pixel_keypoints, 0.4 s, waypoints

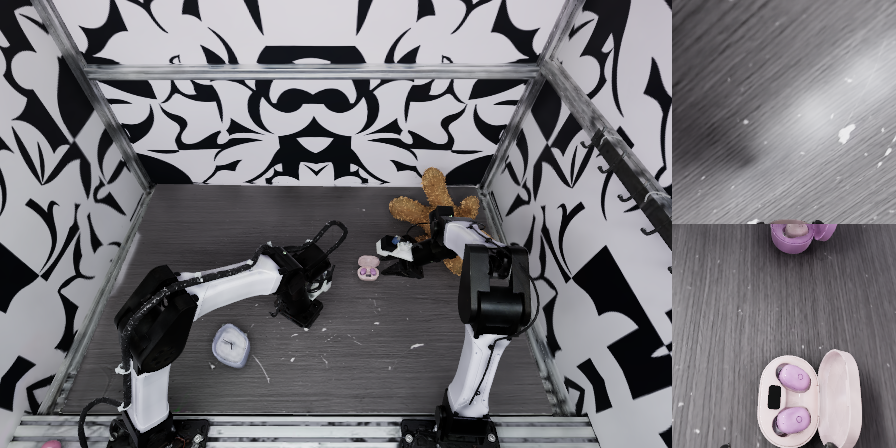R 132 110 951, -76 34 56, 0 -85 52, 38. L -75 241 887, 14 66 73, 79 37 -49, 19. Camera 891, 1 -62 -78

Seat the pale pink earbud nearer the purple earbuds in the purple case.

R575546463544588494545541501 L443585514471618516465605517
